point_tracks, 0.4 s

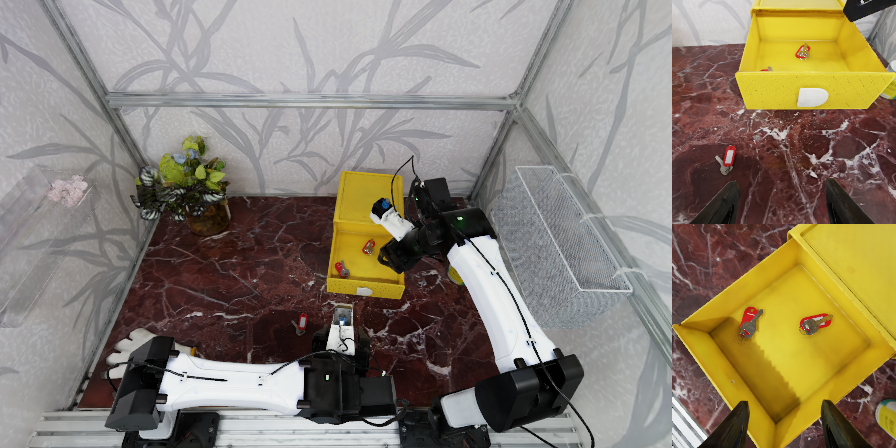R 124 65 752, -39 25 88, 70 -54 47, 55. L 16 227 697, 10 -36 93, 99 7 -8, 64. Camera 898, 1 -63 -78
0: (423.4, 241.5, 0.646)
1: (379.9, 262.2, 0.735)
2: (400.4, 243.1, 0.770)
10: (338.0, 376.5, 0.586)
11: (363.3, 333.6, 0.694)
12: (323.7, 329.7, 0.700)

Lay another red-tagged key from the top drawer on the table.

0: (424.0, 244.2, 0.644)
1: (380.7, 265.4, 0.732)
2: (401.4, 245.6, 0.768)
10: (352.1, 372.2, 0.594)
11: (374.2, 325.7, 0.698)
12: (334.5, 321.5, 0.702)
